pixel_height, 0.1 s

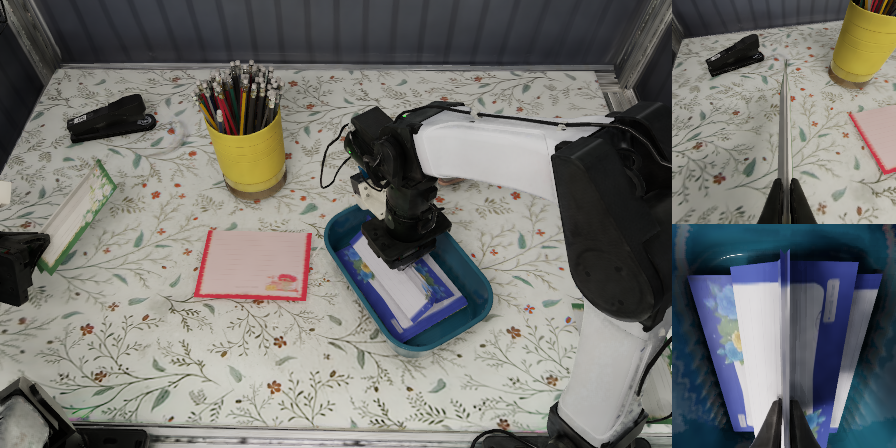R 83 647 390, 1 100 -2, 86 0 51, 5. L -392 561 372, 24 50 83, 96 -1 -28, 4. Camera 704, -1 82 58, 100 2 0

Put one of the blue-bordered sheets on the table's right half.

R407237123501500500495 L037242143500500500496
